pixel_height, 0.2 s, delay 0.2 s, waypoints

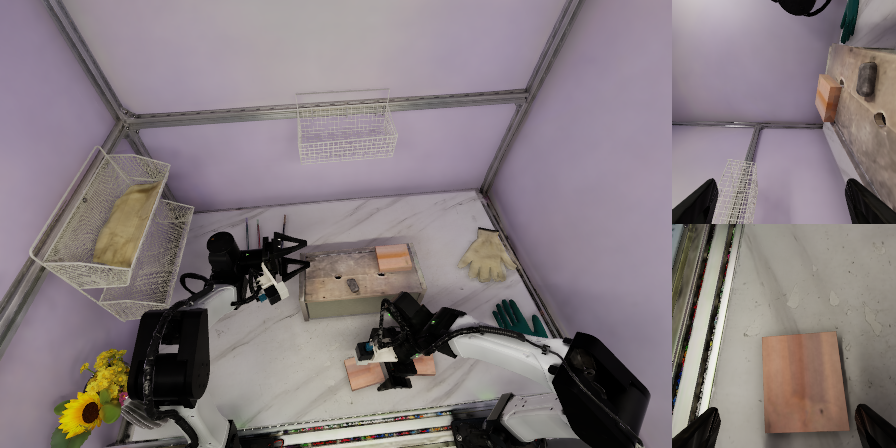R 85 816 209, -57 80 -19, -22 8 97, 91. L -90 640 419, 99 0 13, 0 100 -2, 80. Camera 882, -1 78 63, 100 2 0

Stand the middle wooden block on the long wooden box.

R372364075506496508501 L303255242500501500501
